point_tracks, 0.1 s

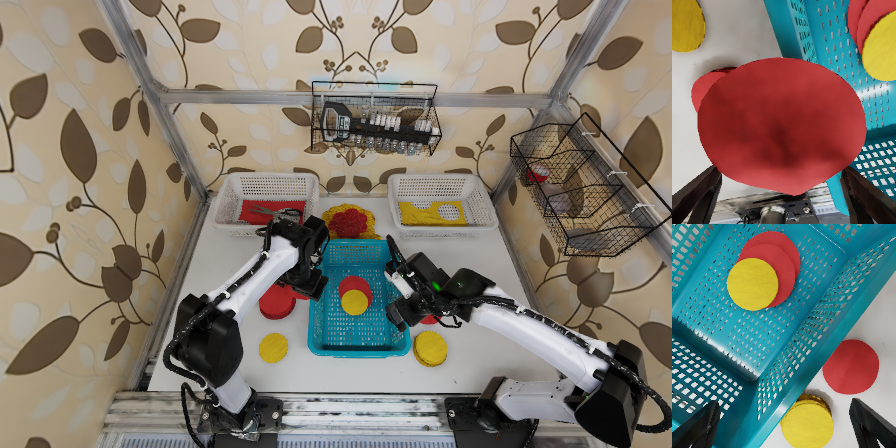R 173 210 784, -22 34 91, 81 -45 37, 93. L -96 175 816, -6 60 79, 93 33 -18, 87. Camera 900, 0 -62 -79
0: (427.4, 301.0, 0.675)
1: (387.6, 319.0, 0.763)
2: (419.9, 294.6, 0.805)
10: (297.8, 267.7, 0.721)
11: (318.2, 297.5, 0.806)
12: (281.7, 282.6, 0.826)

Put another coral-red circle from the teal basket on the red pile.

0: (416.1, 296.7, 0.686)
1: (378.1, 313.7, 0.777)
2: (411.5, 290.9, 0.816)
10: (278.1, 267.4, 0.717)
11: (301.2, 298.5, 0.799)
12: (266.7, 283.4, 0.823)
